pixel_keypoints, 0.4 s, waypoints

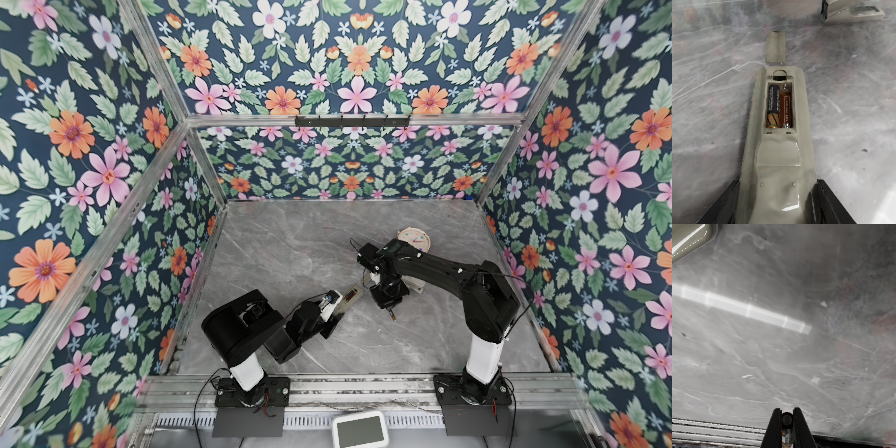R 165 258 860, 10 74 66, 93 -30 20, 9. L -1 288 912, 61 -14 78, 71 54 -45, 49. Camera 901, 0 -64 -77

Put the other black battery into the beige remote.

R537575512534604527540606516 L476651500502632511497625489
